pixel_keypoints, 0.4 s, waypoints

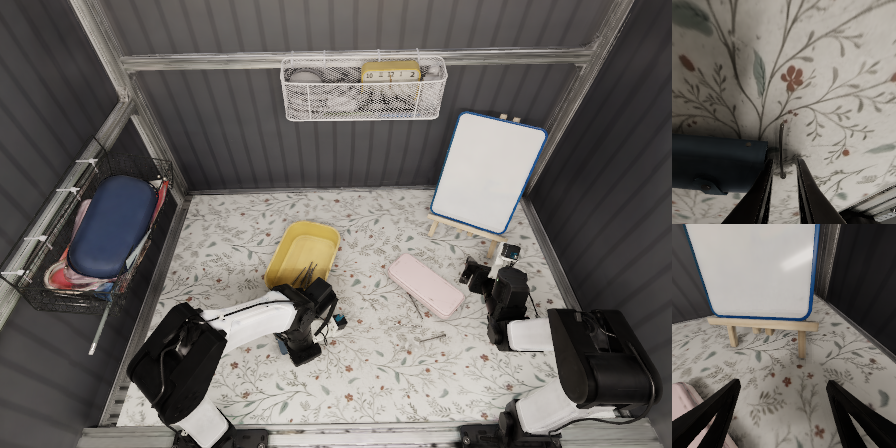R 396 106 926, 18 -50 85, 97 25 -6, 90. L -81 315 867, 1 65 76, 45 68 -58, 22. Camera 890, -2 -62 -78

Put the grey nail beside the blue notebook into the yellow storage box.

R660607500629552500674569500 L464664513472707510464680514
